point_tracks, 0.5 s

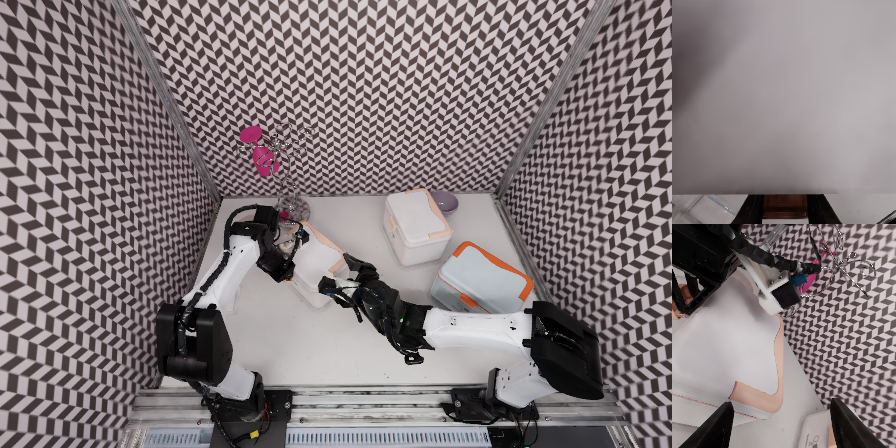R 15 114 753, -51 -51 70, 44 -85 -30, 65. L -143 138 841, 22 47 86, 70 54 -47, 30. Camera 878, -3 -63 -78
0: (369.0, 300.6, 0.669)
1: (334.4, 281.5, 0.766)
2: (349.2, 254.8, 0.740)
10: (268.7, 256.5, 0.738)
11: (291.6, 277.5, 0.829)
12: (280.8, 266.7, 0.853)

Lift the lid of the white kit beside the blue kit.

0: (369.2, 299.0, 0.671)
1: (334.3, 280.9, 0.767)
2: (349.1, 253.6, 0.742)
10: (265.3, 251.1, 0.713)
11: (290.4, 271.4, 0.806)
12: (280.1, 261.3, 0.828)
